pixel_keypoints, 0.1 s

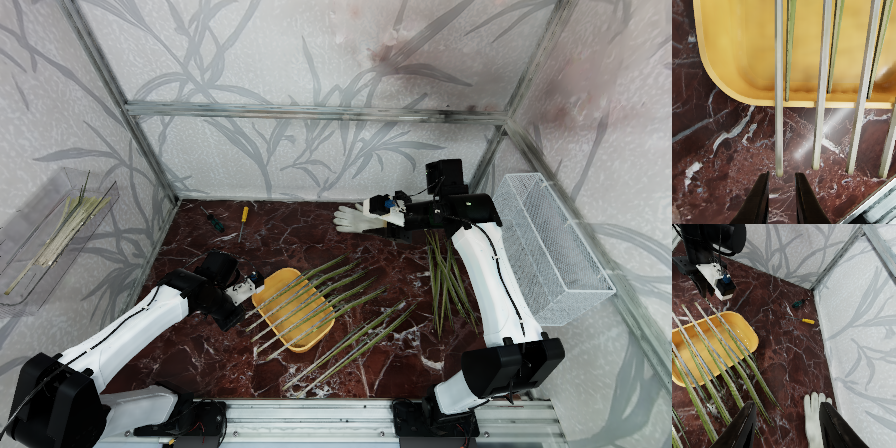R 75 -6 690, -83 8 56, 6 -97 23, 44. L -259 242 810, 16 49 86, 68 57 -46, 20. Camera 895, 3 -64 -77

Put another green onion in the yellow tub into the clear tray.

R584488500532518499533474501 L384620516410646512400628516
